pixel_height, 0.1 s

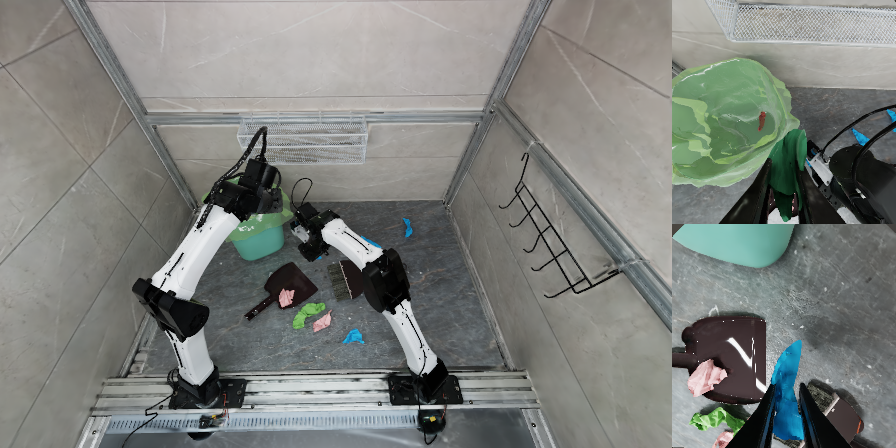R -88 813 533, -24 96 18, 71 5 70, 22. L -200 577 569, -2 71 70, 100 -2 6, 24. Camera 902, 0 77 64, 100 0 0

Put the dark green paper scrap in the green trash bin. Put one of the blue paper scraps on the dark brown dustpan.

R305259092509527491498 L264199314495508502499
